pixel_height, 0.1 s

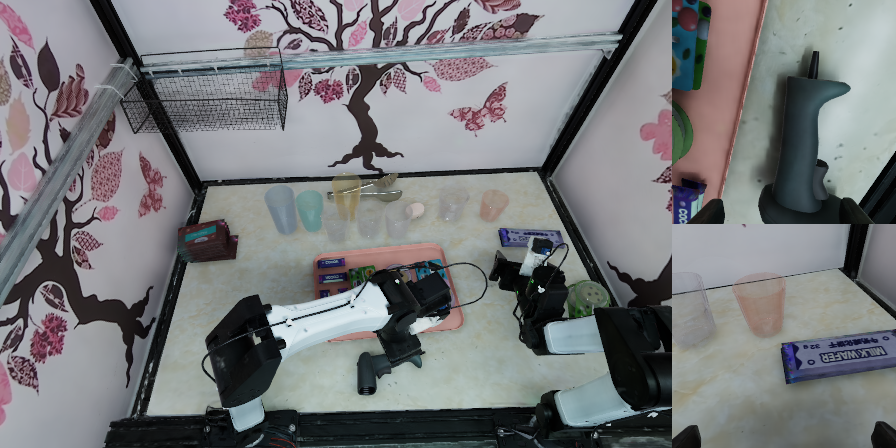R 407 789 478, 16 30 94, 98 6 -19, 90. L 84 779 274, 8 99 6, 37 3 -93, 61. Camera 886, -4 79 61, 100 5 0

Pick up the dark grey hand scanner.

R518258096 L395345107496505503499
